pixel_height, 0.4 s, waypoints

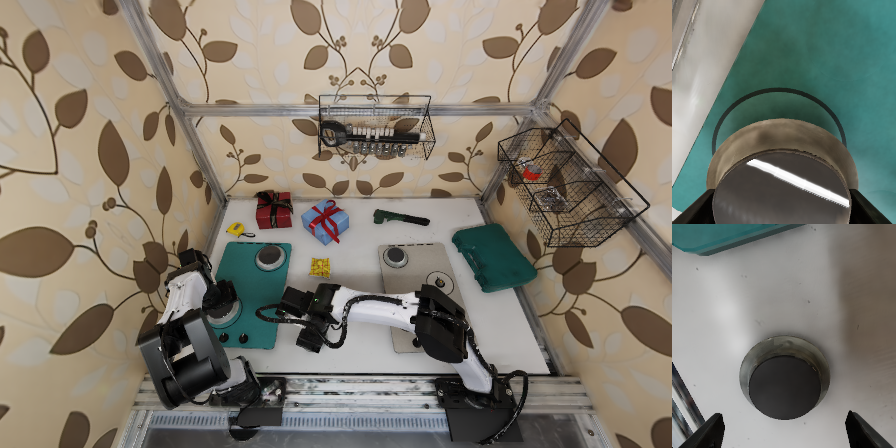R -77 826 263, -18 98 6, 32 0 95, 80. L -368 809 341, -8 99 15, 88 0 48, 79. Camera 888, -1 78 63, 100 1 0

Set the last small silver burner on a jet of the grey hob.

R312331064501500501500 L219303083502500501493
